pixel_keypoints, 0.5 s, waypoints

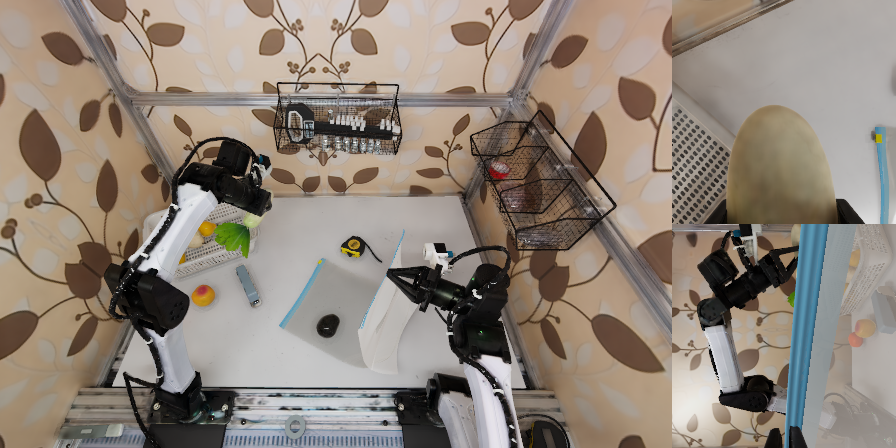R 122 107 643, -89 -32 31, 3 64 77, 4. L -211 -57 838, 20 14 97, 91 35 -23, 48. Camera 882, -1 -63 -78

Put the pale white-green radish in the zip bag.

R613607500557571504556577496 L462493420493516414474508426
